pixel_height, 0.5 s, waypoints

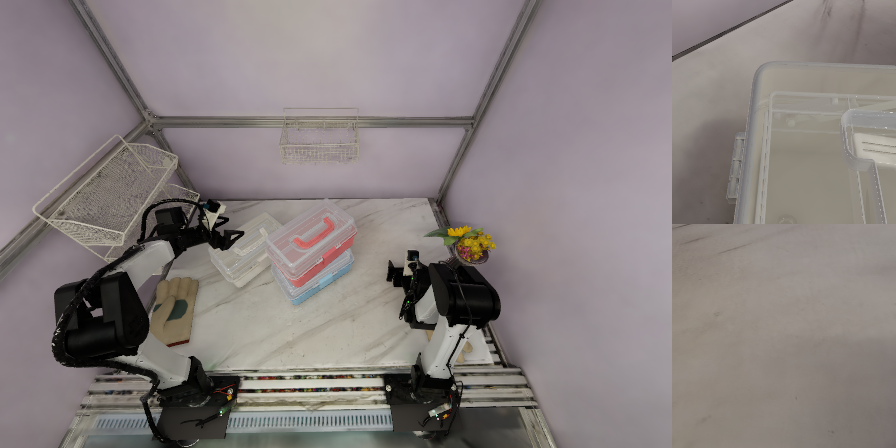R 256 769 438, -1 34 94, 100 0 1, 91. L -353 633 502, 59 46 66, 75 -1 -66, 87. Camera 801, 1 77 63, 100 -1 0

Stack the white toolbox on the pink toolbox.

R402263032500499501501 L236233142500502500501
